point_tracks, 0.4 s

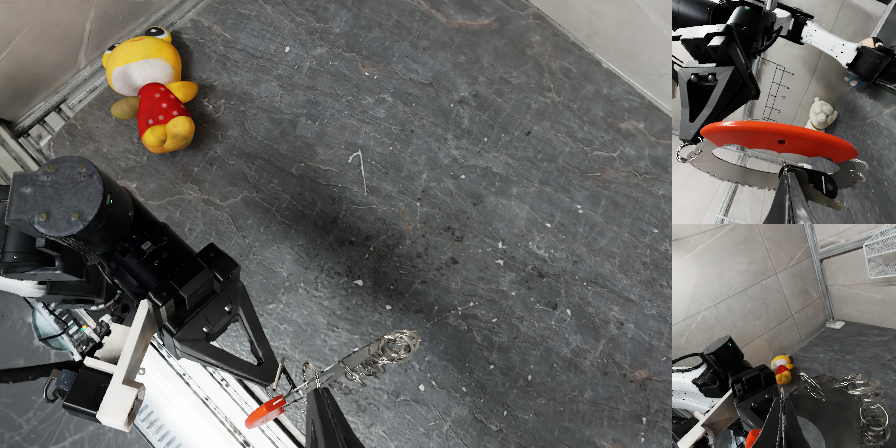R -8 116 333, -24 -91 32, 90 -9 42, 1. L -60 112 428, 74 64 -20, -19 49 85, 2. Camera 750, 0 -26 -97
0: (375.2, 640.8, 0.294)
1: (306.7, 417.3, 0.329)
2: (338.4, 409.0, 0.338)
10: (157.0, 266.4, 0.452)
11: (259.1, 370.0, 0.437)
12: (261.0, 362.6, 0.419)

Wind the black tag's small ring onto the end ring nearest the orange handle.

0: (354.3, 617.0, 0.317)
1: (279.3, 417.5, 0.365)
2: (306.9, 409.0, 0.373)
10: (158.1, 247.4, 0.435)
11: (249.8, 364.7, 0.403)
12: (247.0, 357.3, 0.385)
